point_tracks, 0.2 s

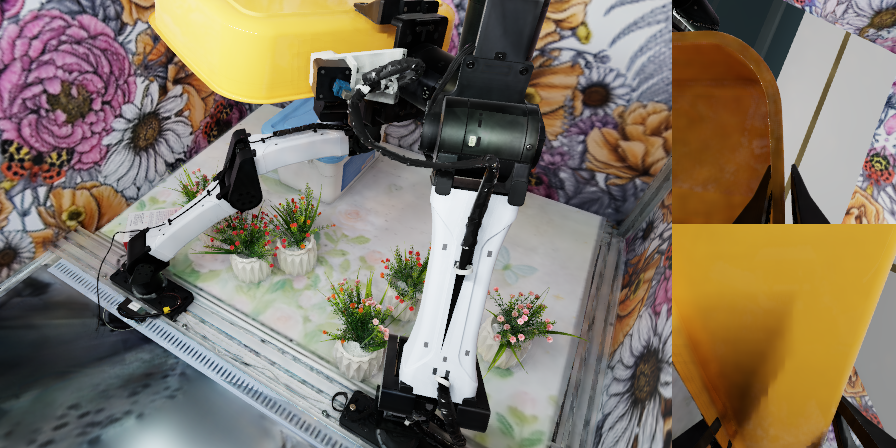R 28 -200 489, -61 -53 59, 10 -79 -60, 77. L 112 -295 635, 29 -37 -88, 80 -40 44, 18. Camera 810, 0 -69 -73
0: (439.6, 83.0, 0.417)
1: (355.1, 89.6, 0.518)
2: (366.5, 0.2, 0.459)
10: (380.8, 78.3, 0.740)
11: (421.3, 21.2, 0.643)
12: (402.6, 26.3, 0.626)

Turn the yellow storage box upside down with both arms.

0: (438.7, 84.4, 0.418)
1: (354.8, 83.0, 0.512)
2: (364.1, 14.0, 0.468)
10: (383.4, 84.0, 0.749)
11: (430.4, 26.9, 0.658)
12: (398.9, 35.0, 0.629)
